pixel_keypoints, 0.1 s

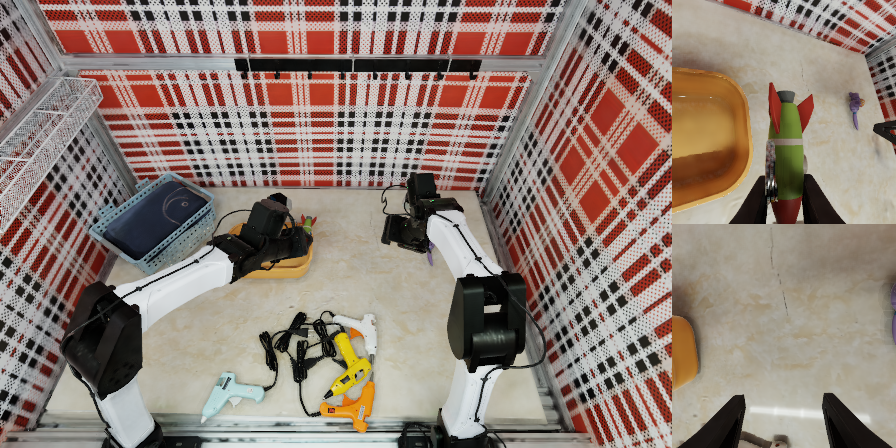R 152 43 947, -23 27 93, 95 26 15, 56. L -78 40 900, 46 -6 89, 87 -18 -46, 22. Camera 894, 1 -64 -77

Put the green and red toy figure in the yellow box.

R585508519555515527586530516 L433523516462528527455528513
